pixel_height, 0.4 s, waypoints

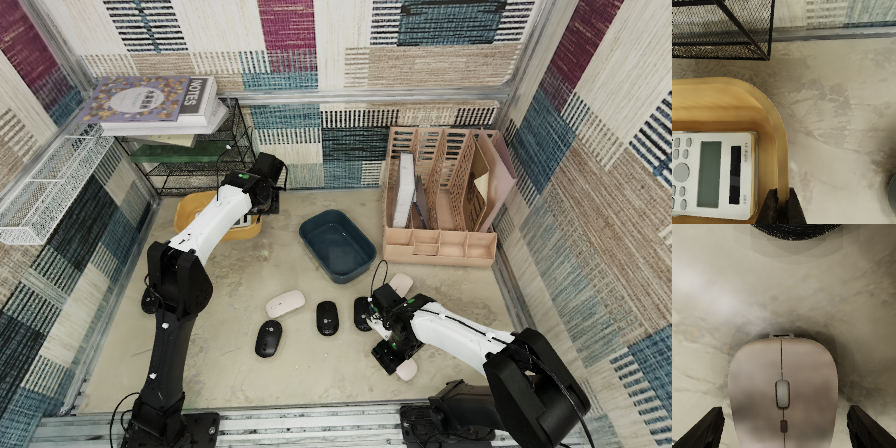R 140 851 268, -1 100 0, 79 1 61, 77. L -230 714 649, -22 82 54, 98 18 12, 5. Camera 875, -1 78 63, 100 1 0

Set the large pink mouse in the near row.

R397357022499500499458 L260207161500500500495
